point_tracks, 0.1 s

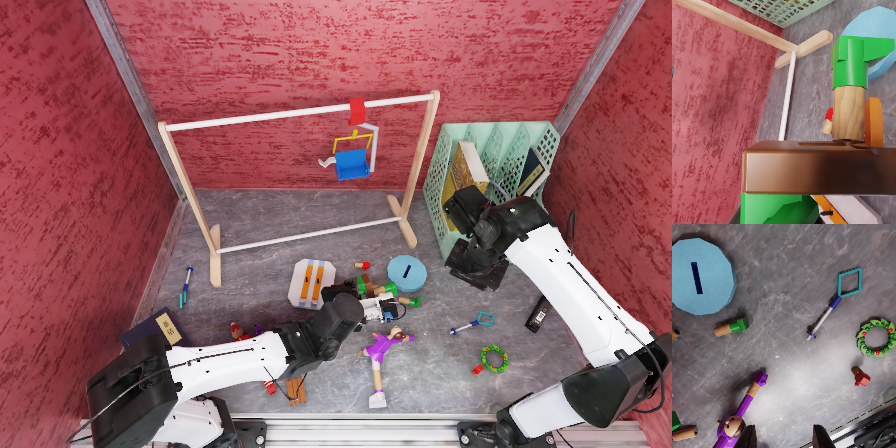R 274 115 745, 8 48 87, 84 44 -32, 28. L 40 140 791, 35 -42 84, 24 90 36, 24. Camera 890, 2 -63 -77
0: (481.9, 255.6, 0.640)
1: (455.3, 273.1, 0.753)
2: (477.3, 284.3, 0.737)
10: (335.0, 321.9, 0.691)
11: (356.1, 294.9, 0.799)
12: (351.7, 278.4, 0.783)

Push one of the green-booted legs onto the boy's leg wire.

0: (478.9, 252.2, 0.630)
1: (451.2, 270.3, 0.743)
2: (474.8, 276.0, 0.733)
10: (324.8, 315.4, 0.689)
11: (349.2, 293.6, 0.796)
12: (346.0, 285.5, 0.794)
